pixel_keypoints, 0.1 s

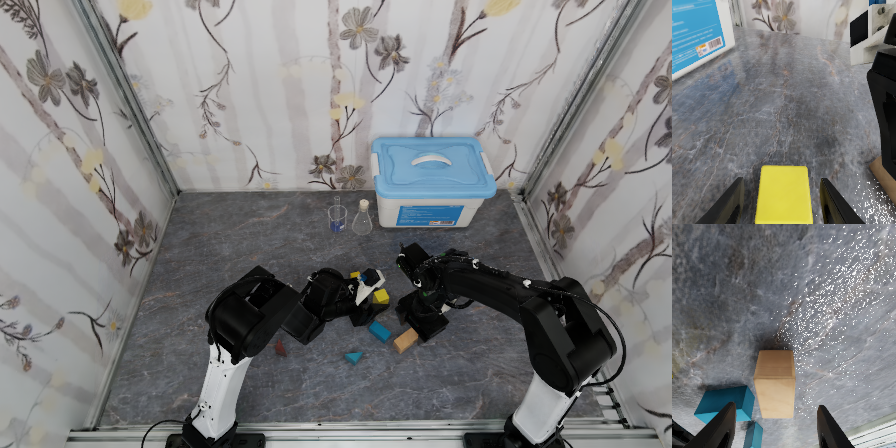R 182 255 892, -14 72 69, 57 62 -54, 55. L 112 187 957, 87 -5 49, 37 71 -59, 55. Camera 905, 0 -63 -77

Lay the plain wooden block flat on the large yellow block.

R589627527564652522583685528 L498617478547628477532587483
